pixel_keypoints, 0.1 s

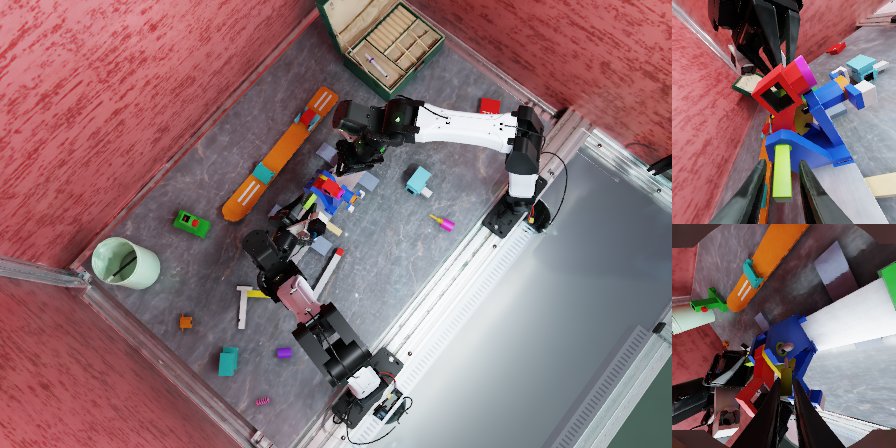R 16 -123 1202, -45 41 79, 82 -16 55, 11. L -68 -50 1228, 45 -81 37, 65 58 49, 31. Camera 1323, 0 -20 -98

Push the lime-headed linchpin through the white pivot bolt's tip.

R532379500504422502510420498 L447531500480479502463458499
